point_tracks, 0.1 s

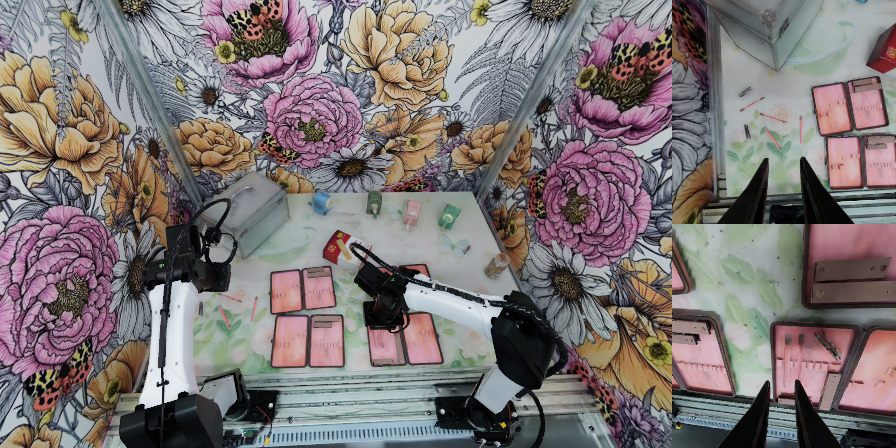R 114 285 842, -12 63 77, 99 3 13, 24. L -298 138 765, -1 21 98, 100 4 0, 31. Camera 885, 2 -64 -76
0: (386.8, 307.6, 0.750)
1: (368.7, 325.3, 0.840)
2: (383.8, 325.1, 0.845)
10: (199.3, 275.9, 0.648)
11: (229.6, 278.2, 0.765)
12: (209.8, 277.4, 0.765)

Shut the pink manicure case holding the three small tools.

0: (419.3, 309.4, 0.730)
1: (381.4, 325.6, 0.798)
2: (399.4, 325.3, 0.827)
10: (199.4, 276.0, 0.648)
11: (229.4, 278.3, 0.765)
12: (210.1, 277.5, 0.765)
